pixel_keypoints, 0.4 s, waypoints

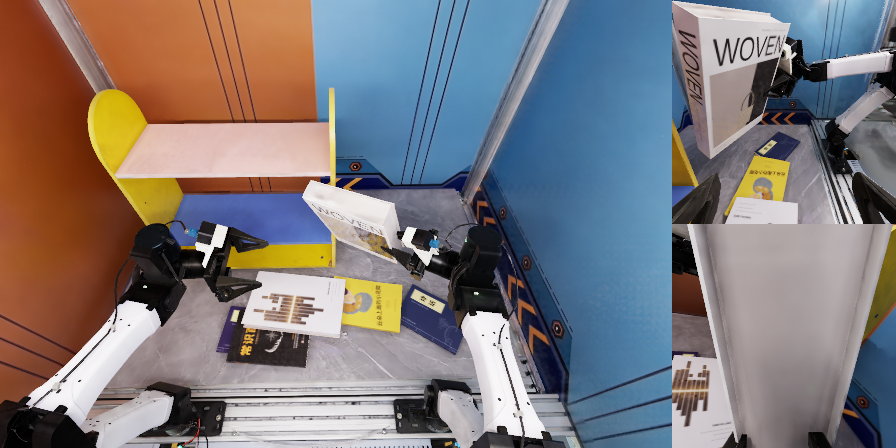R 117 38 678, -86 -34 37, 44 -87 21, 32. L -156 78 630, 100 -1 2, 2 75 -66, 95. Camera 873, 0 -64 -77

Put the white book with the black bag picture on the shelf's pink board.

R571556499513566426512545443 L363559500419595500427524500
